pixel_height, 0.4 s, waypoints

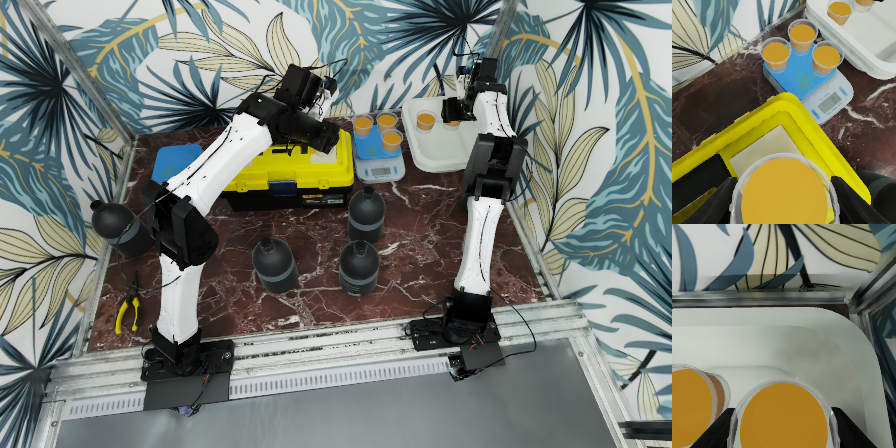R 347 764 846, -6 78 62, 100 0 10, 62. L -43 616 617, 35 76 55, 84 1 -54, 62. Camera 852, -2 86 51, 100 2 0

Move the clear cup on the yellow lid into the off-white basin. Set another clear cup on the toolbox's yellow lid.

R451114079503500499493 L323137230498501500493
